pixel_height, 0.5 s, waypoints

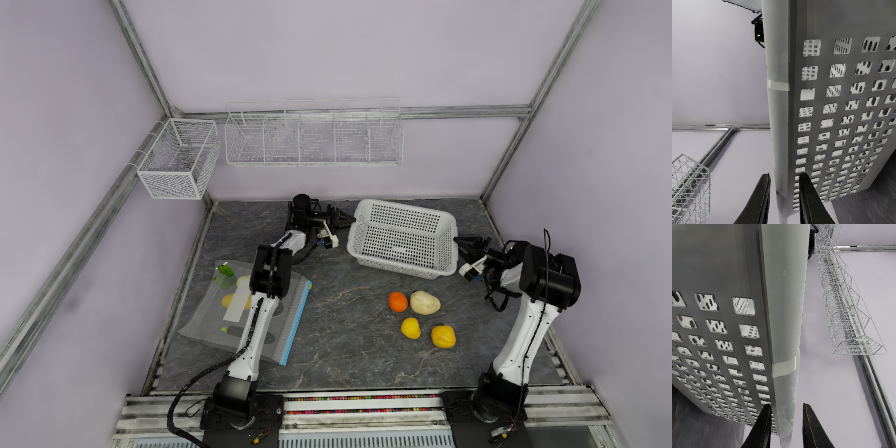R 401 781 575, -86 -1 51, 1 -100 1, 24. L 58 782 665, 99 0 -11, 0 100 2, 22. Camera 886, 0 77 64, 100 0 0

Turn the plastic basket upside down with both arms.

R457242106500500500476 L352223100497500500478
